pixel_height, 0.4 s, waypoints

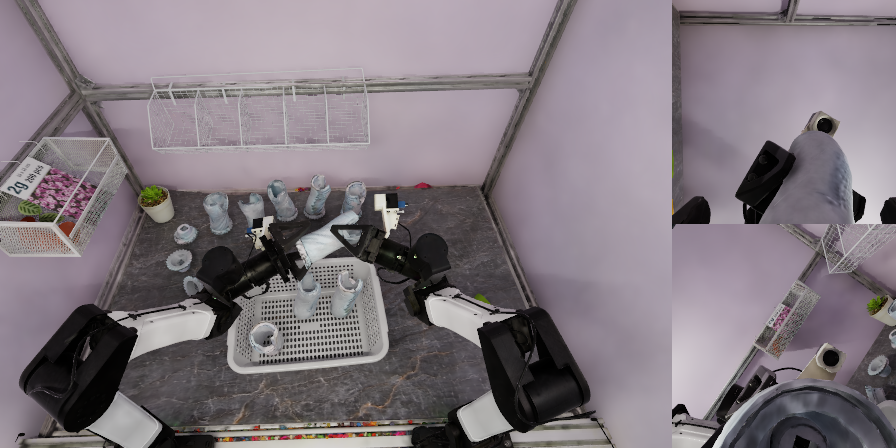R -1 570 453, -91 -18 36, 5 83 55, 55. L -60 599 455, 85 -15 50, -14 -99 -5, 88. Camera 876, -1 77 64, 100 1 0

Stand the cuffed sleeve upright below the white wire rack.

R347216312503520496459 L282257263510502508501
